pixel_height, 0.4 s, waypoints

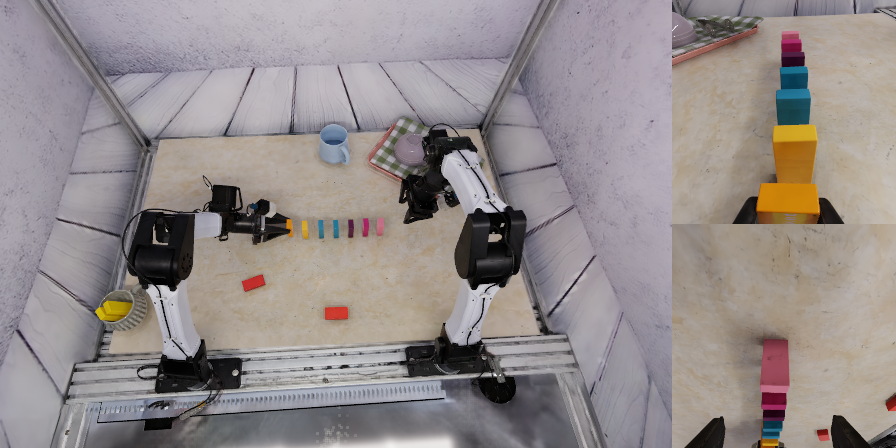R 188 834 493, -35 94 -4, 11 0 -99, 59. L -141 903 483, 96 25 7, 6 4 -100, 28. Camera 955, 0 88 48, 100 0 0

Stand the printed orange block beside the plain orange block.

R406210122500500500501 L286229045496500501490
